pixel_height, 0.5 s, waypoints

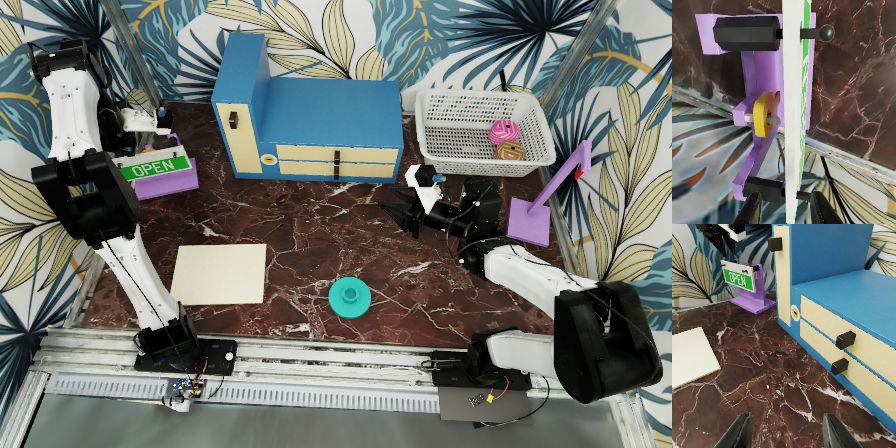R 125 657 462, -85 18 50, 51 0 86, 39. L -443 656 592, -7 98 20, 28 22 -94, 26. Camera 848, 2 86 52, 100 -2 0

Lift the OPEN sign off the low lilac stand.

R389198191500500500501 L135155162493500497499
